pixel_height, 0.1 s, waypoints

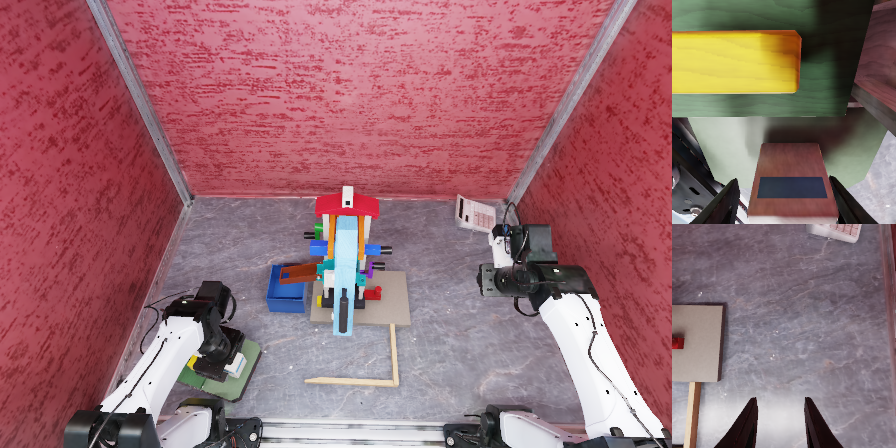R 351 673 404, 1 85 52, 100 0 -2, 33. L -244 827 267, 9 100 -3, 29 0 96, 64. Camera 898, 0 76 65, 100 -1 0

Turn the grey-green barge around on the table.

R488280225500500501499 L231362070501503500501
